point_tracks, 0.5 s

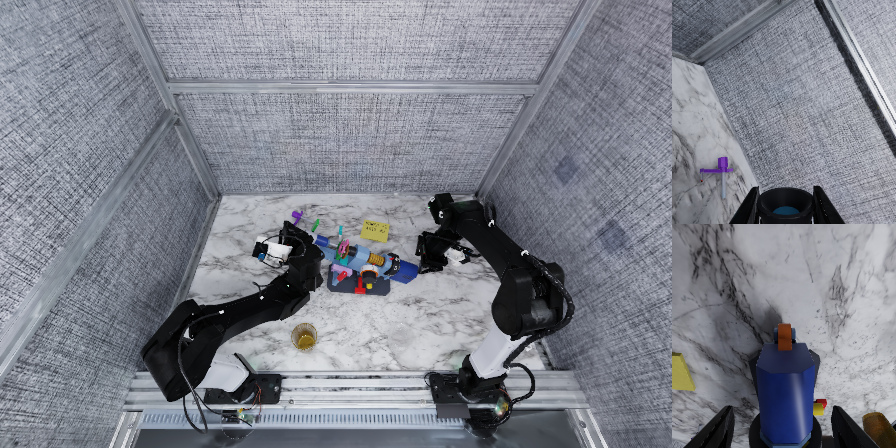R 260 118 859, -25 60 76, -9 77 -64, 61. L -142 15 782, -45 -68 57, 43 -73 -53, 34. Camera 878, 0 -63 -78
0: (441.6, 240.7, 0.768)
1: (419.2, 251.4, 0.885)
2: (421.9, 274.0, 0.833)
10: (301.7, 261.9, 0.714)
11: (288.6, 222.2, 0.768)
12: (282.3, 236.1, 0.797)

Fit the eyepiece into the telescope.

0: (441.6, 240.7, 0.768)
1: (419.2, 251.3, 0.885)
2: (421.9, 274.0, 0.833)
10: (304.6, 262.5, 0.716)
11: (290.4, 224.8, 0.774)
12: (285.6, 235.0, 0.796)
